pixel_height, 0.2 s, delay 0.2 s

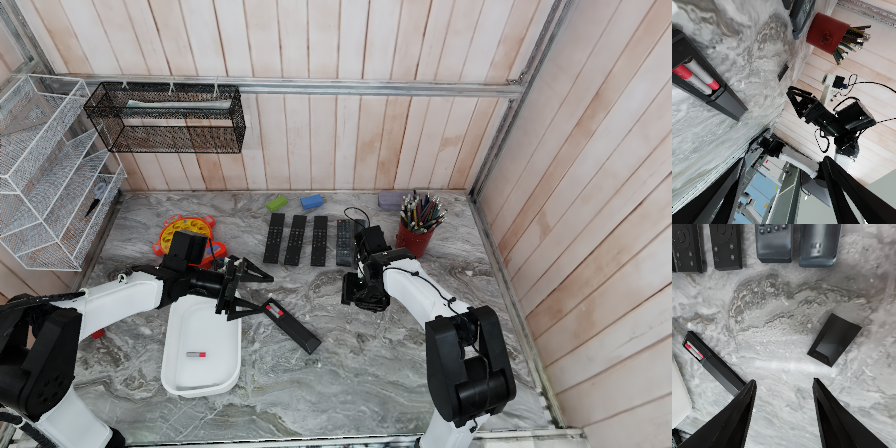R 76 805 436, -22 95 22, 97 23 0, 59. L -137 738 408, 93 36 0, 32 -84 44, 81. Camera 879, 3 77 64, 100 -3 0

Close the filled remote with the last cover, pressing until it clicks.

R367300063477528487501 L265293146519508463501
